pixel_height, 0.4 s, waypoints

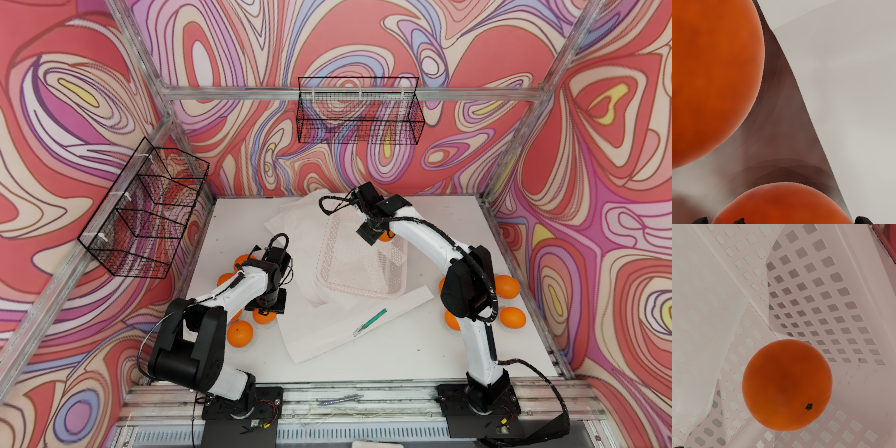R 139 729 596, 16 81 56, 68 -50 54, 86. L -215 838 360, -22 97 8, 97 22 -2, 60. Camera 881, 0 77 63, 100 0 0

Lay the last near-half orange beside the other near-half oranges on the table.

R379225141500503504501 L266308043500500500514
